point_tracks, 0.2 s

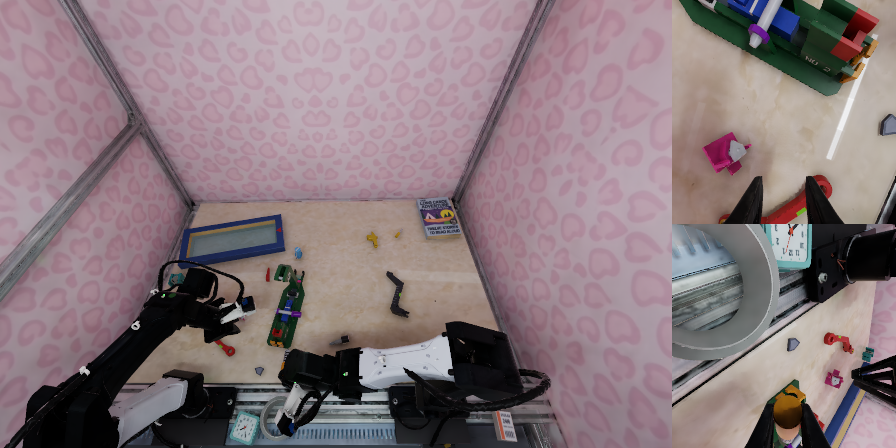R -127 386 712, -66 37 65, -70 -60 -38, 19. L -292 294 811, 35 49 80, 33 73 -59, 31. Camera 884, -2 -64 -77
0: (314.8, 375.7, 0.634)
1: (291.6, 379.6, 0.719)
2: (279.7, 373.4, 0.704)
10: (204.8, 316.4, 0.715)
11: (236.0, 334.4, 0.796)
12: (233.9, 317.4, 0.826)

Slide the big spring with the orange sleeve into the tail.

0: (313.1, 381.5, 0.632)
1: (285.2, 376.4, 0.717)
2: (278.9, 375.2, 0.706)
10: (204.8, 316.4, 0.715)
11: (236.1, 334.4, 0.796)
12: (233.9, 317.3, 0.826)
